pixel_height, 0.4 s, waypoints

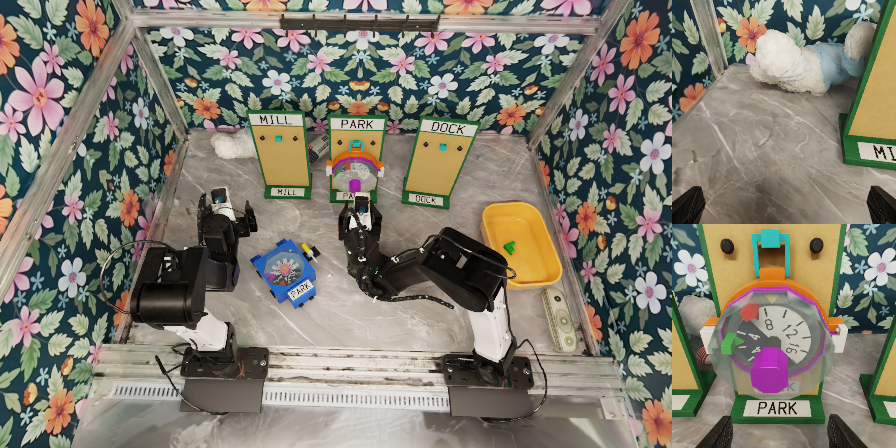R 56 845 556, 2 9 100, 100 1 -2, 57. L -283 872 571, -13 27 95, 99 4 13, 92. Camera 990, 0 86 51, 100 0 0

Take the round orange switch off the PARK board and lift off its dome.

R356206141499501497499
